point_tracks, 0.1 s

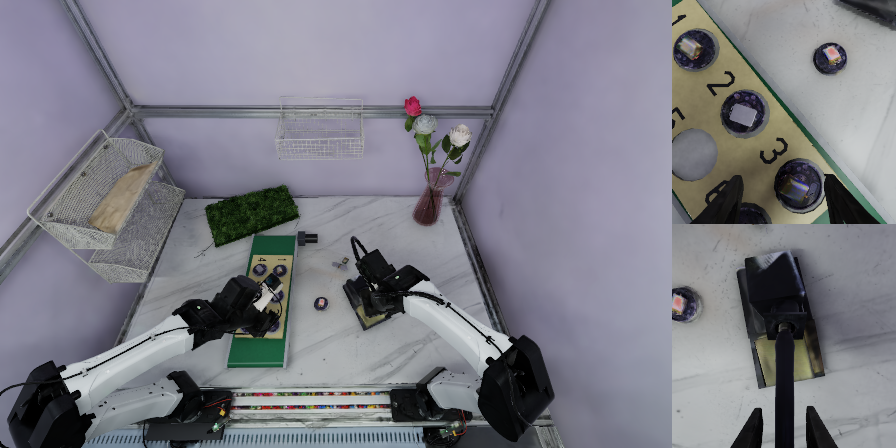R 111 221 825, -7 39 92, 97 -17 14, 30. L -188 244 829, 35 20 92, 77 51 -40, 57. Camera 897, 0 -63 -77
0: (385.6, 297.2, 0.715)
1: (367.5, 306.2, 0.822)
2: (384.7, 302.4, 0.829)
10: (240.5, 315.7, 0.718)
11: (277.7, 320.9, 0.813)
12: (258.9, 303.6, 0.844)

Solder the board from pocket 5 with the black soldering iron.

0: (385.6, 297.5, 0.711)
1: (367.6, 306.8, 0.817)
2: (384.8, 302.9, 0.825)
10: (240.5, 315.7, 0.718)
11: (277.8, 320.9, 0.813)
12: (258.8, 303.5, 0.844)
